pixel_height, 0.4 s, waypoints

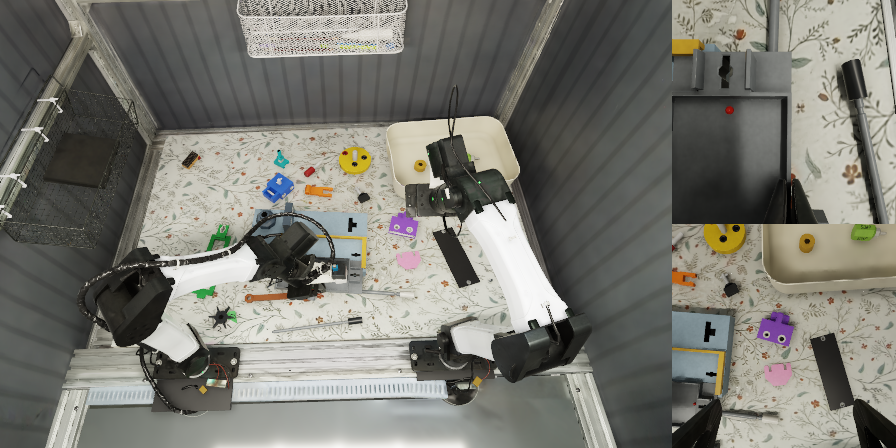R 193 708 464, -2 87 50, 100 0 3, 93. L -61 904 340, 50 86 -3, -6 1 -100, 3. Camera 959, -2 86 50, 100 3 0

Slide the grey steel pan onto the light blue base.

R432202252500500500500 L322282055500499501498
